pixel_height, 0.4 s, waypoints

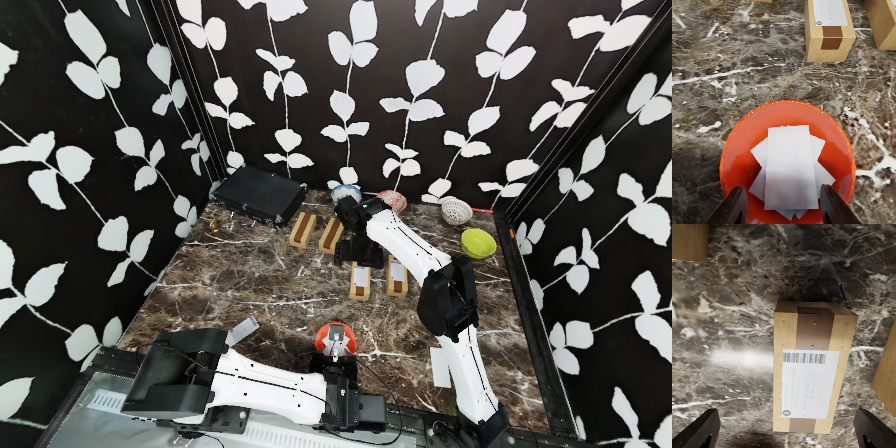R 83 711 430, -2 100 3, 100 2 -7, 85. L 17 720 194, 4 65 75, 100 2 -8, 51. Camera 797, 2 77 64, 100 -3 0

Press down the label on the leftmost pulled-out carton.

R356271067497502498501 L335351097499500499499
